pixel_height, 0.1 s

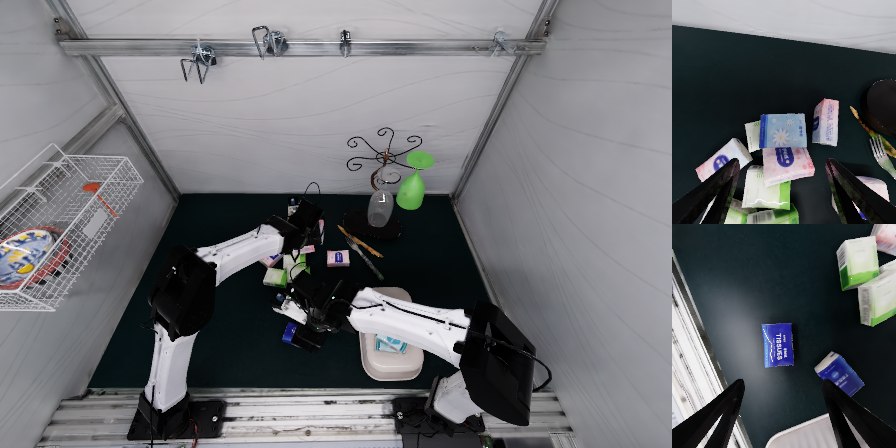R -68 688 237, -36 92 14, 34 -2 94, 81. L -120 689 532, -11 74 66, 99 0 17, 88. Camera 793, 0 77 64, 100 0 0

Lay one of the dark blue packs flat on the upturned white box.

R302328097499496502499 L298233103501500500501
